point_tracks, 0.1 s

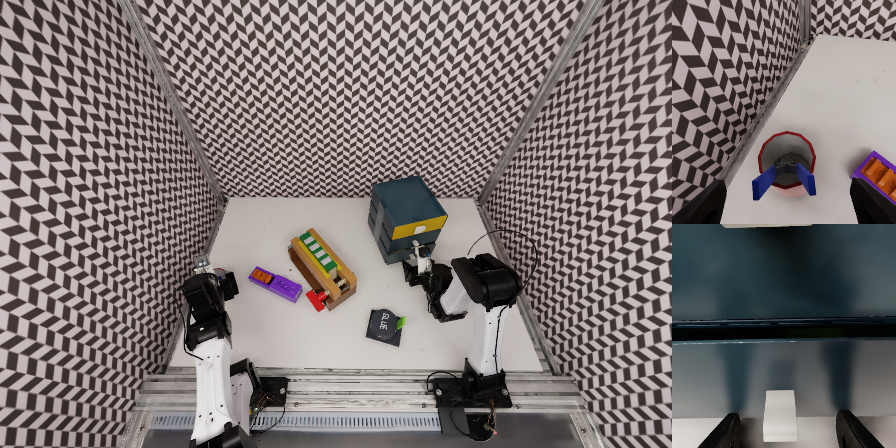R 281 138 1019, -25 -49 84, 96 -21 16, 62. L -363 160 804, -40 -32 86, 91 -25 33, 79. Camera 901, -1 -62 -78
0: (429.2, 282.9, 0.919)
1: (401.8, 263.9, 1.013)
2: (422.0, 258.8, 1.026)
10: (212.2, 301.9, 0.701)
11: (229.0, 273.5, 0.820)
12: (193.2, 284.2, 0.787)

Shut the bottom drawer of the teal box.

0: (429.0, 279.5, 0.912)
1: (401.7, 258.3, 1.000)
2: (422.5, 253.1, 1.012)
10: (212.3, 301.8, 0.701)
11: (229.4, 273.5, 0.821)
12: (193.2, 284.3, 0.788)
